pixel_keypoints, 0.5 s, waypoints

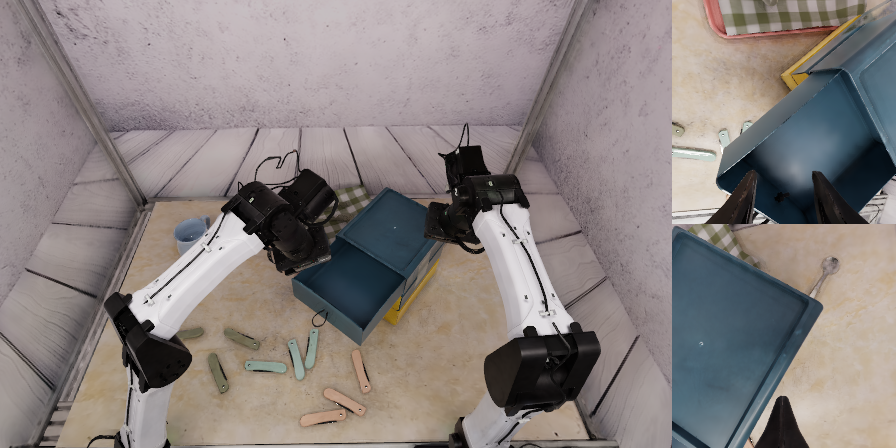R 220 19 798, -2 26 97, 98 19 -3, 0. L -47 74 773, 22 39 89, 93 -35 -8, 39. Camera 890, -1 -66 -75

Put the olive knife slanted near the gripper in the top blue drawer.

R624490500598512500611516500 L397525555433573525409557551
